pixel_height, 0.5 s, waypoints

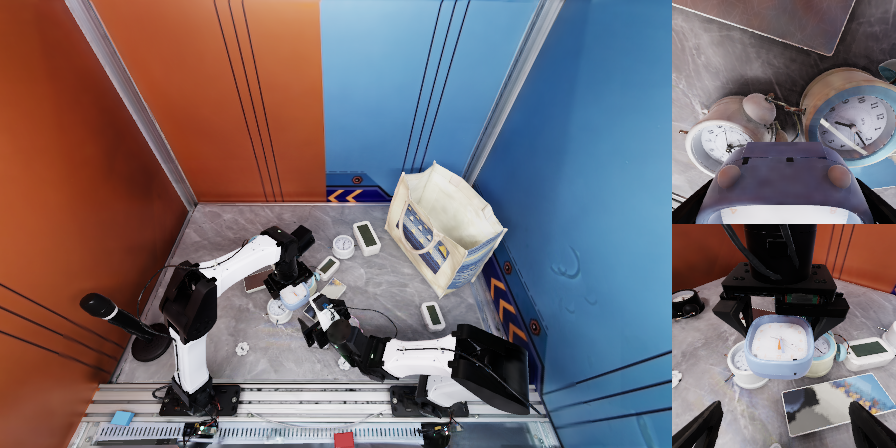R -61 766 322, -60 35 72, 77 1 64, 93. L -143 806 412, -1 100 -3, 80 3 60, 89. Camera 901, 0 76 65, 100 0 0

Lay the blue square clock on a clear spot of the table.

R315311134500500500501 L294290109503493498459
